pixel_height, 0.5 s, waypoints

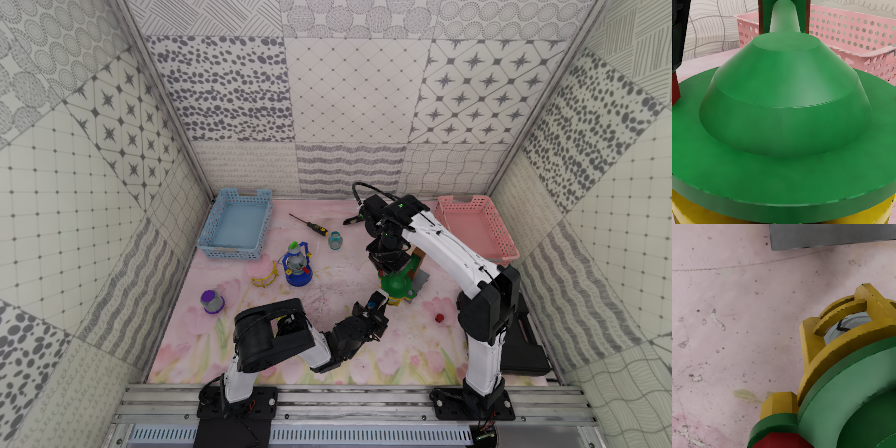R 139 700 407, -2 100 0, 70 1 -71, 21. L 149 769 349, 65 9 75, 75 1 -66, 4. Camera 886, 1 77 63, 100 -1 0

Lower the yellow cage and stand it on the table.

R383269185502370498479 L385299117500499500496
